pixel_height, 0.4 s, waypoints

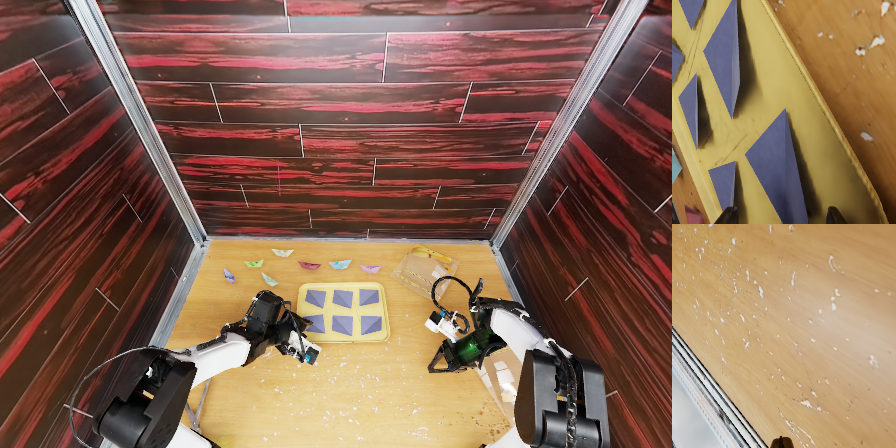R 237 793 267, -68 71 -16, 68 70 22, 0. L -97 836 391, 57 71 42, -45 70 -56, 37. Camera 888, -1 71 70, 100 1 0

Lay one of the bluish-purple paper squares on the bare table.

L307328044500497500501
